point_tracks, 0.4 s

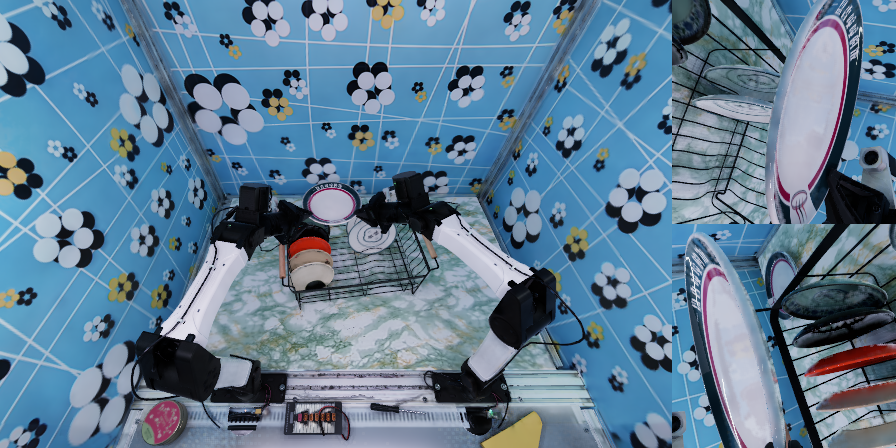R 67 -32 802, -72 -2 69, 44 76 48, 4. L -83 -14 763, 62 -13 77, 37 -82 -44, 36. Camera 882, -1 -64 -77
0: (394.6, 212.8, 0.719)
1: (357.2, 209.9, 0.796)
2: (360.5, 216.4, 0.808)
10: (271.6, 224.6, 0.671)
11: (309.6, 210.5, 0.751)
12: (303.0, 227.2, 0.776)

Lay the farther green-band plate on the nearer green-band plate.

0: (394.6, 212.7, 0.719)
1: (357.5, 210.5, 0.797)
2: (360.2, 215.8, 0.807)
10: (278.8, 223.2, 0.697)
11: (314.1, 209.5, 0.779)
12: (307.6, 225.8, 0.803)
